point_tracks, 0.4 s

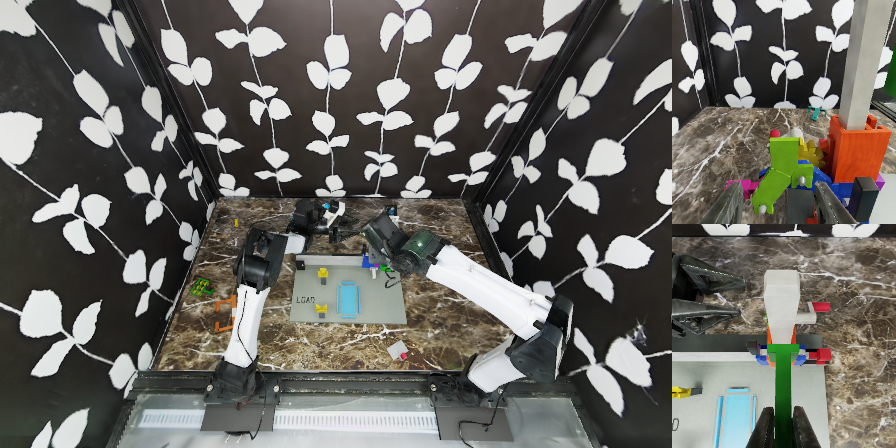R 135 64 763, 1 -5 100, 100 2 -1, 10. L 66 12 926, 100 3 -1, -3 74 -67, 46. Camera 883, 1 -63 -77
0: (392.8, 253.3, 0.643)
1: (378.9, 246.6, 0.763)
2: (389.5, 246.9, 0.763)
10: (320.2, 226.5, 0.928)
11: (355.6, 234.9, 0.904)
12: (355.2, 220.4, 0.948)

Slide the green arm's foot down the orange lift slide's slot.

0: (390.5, 252.3, 0.662)
1: (379.0, 246.2, 0.782)
2: (386.0, 246.3, 0.782)
10: (320.2, 226.5, 0.928)
11: (355.6, 235.0, 0.904)
12: (355.2, 220.2, 0.949)
